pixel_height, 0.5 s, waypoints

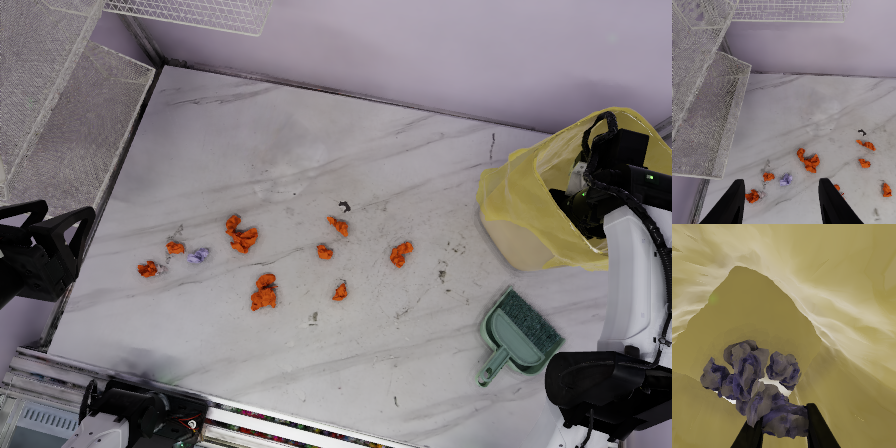R 425 676 186, 21 97 8, 93 -18 -32, 28. L -303 381 114, 13 59 79, 99 1 -16, 47. Camera 770, 0 97 26, 100 0 0

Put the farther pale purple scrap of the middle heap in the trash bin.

R550226067494498501515 L061214390500500500501
